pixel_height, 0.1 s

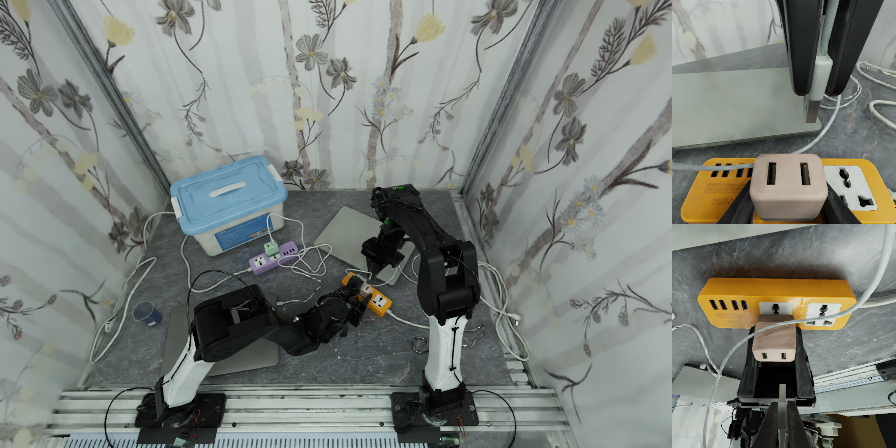R 100 753 431, -30 89 -34, 77 1 -64, 6. L 78 836 419, 62 29 73, 76 1 -64, 41. Camera 887, 0 78 63, 100 0 0

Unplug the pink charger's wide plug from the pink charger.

R380266145509497492494 L362296037498501505459
